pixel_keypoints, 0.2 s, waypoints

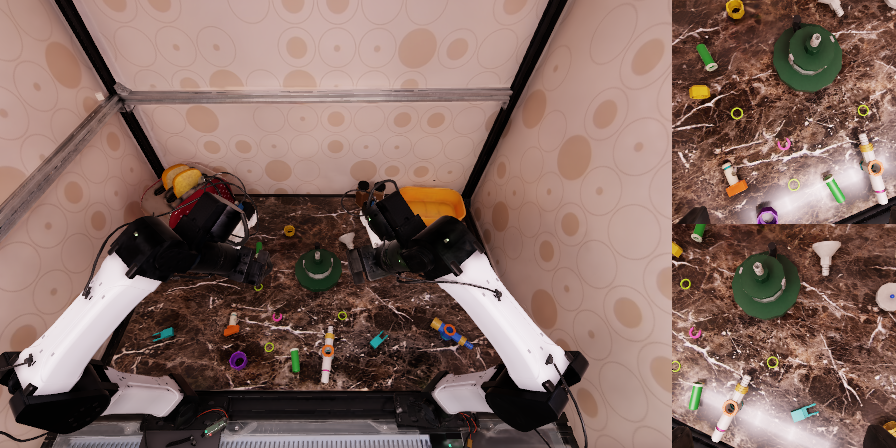R 77 79 663, -26 19 95, 93 -23 30, 89. L -187 81 658, 24 19 95, 93 23 -28, 89. Camera 878, 1 -64 -77

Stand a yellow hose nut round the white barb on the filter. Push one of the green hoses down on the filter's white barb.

R555552511518567518546555499 L383545521431559524402545510
